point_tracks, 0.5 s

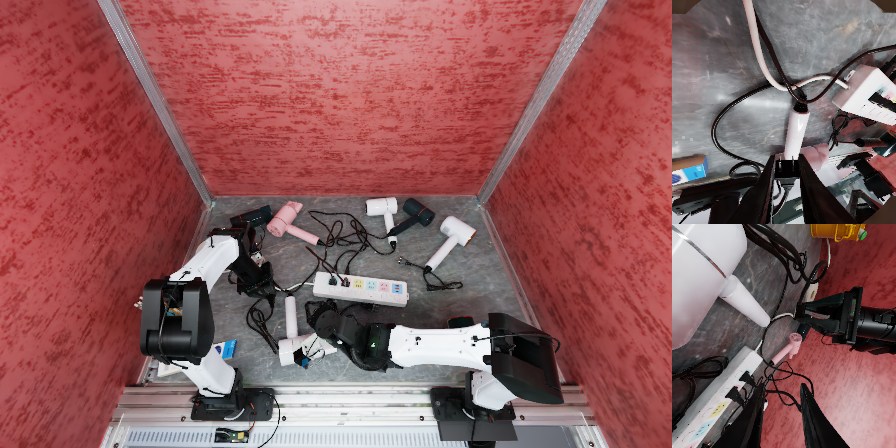R -61 225 749, -57 -20 80, -54 -65 -54, 36. L -197 203 834, 34 67 66, 91 -41 -4, 26. Camera 877, 0 -62 -78
0: (339.2, 331.9, 0.653)
1: (319.0, 314.2, 0.764)
2: (306.7, 304.0, 0.734)
10: (247.1, 269.9, 0.755)
11: (276.3, 289.8, 0.833)
12: (262.3, 296.1, 0.835)

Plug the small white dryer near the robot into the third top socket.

0: (320.7, 332.0, 0.654)
1: (302.4, 309.5, 0.763)
2: (289.6, 300.8, 0.728)
10: (245.0, 267.9, 0.726)
11: (277.8, 289.7, 0.792)
12: (272.2, 293.5, 0.795)
